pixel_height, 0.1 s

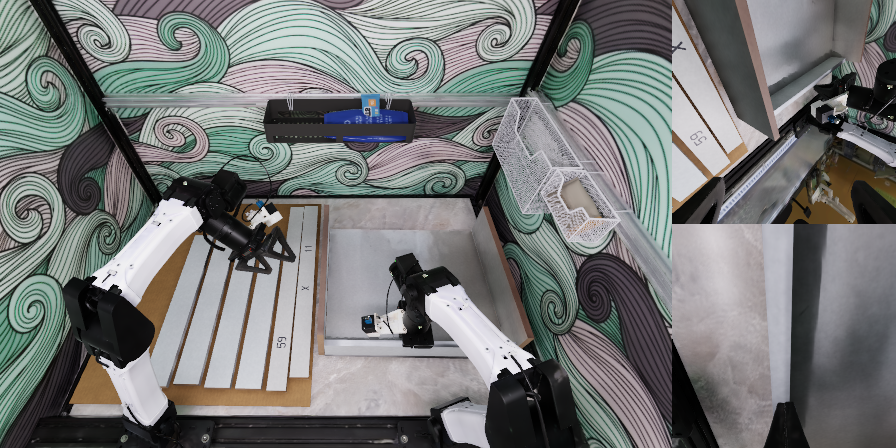R 164 789 319, 0 100 2, 2 -2 100, 0. L -133 630 421, 72 67 -19, 64 -74 -18, 92. Camera 895, -1 76 65, 100 1 0

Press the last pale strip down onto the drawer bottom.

R408341088499500500500 L278263265500500500501
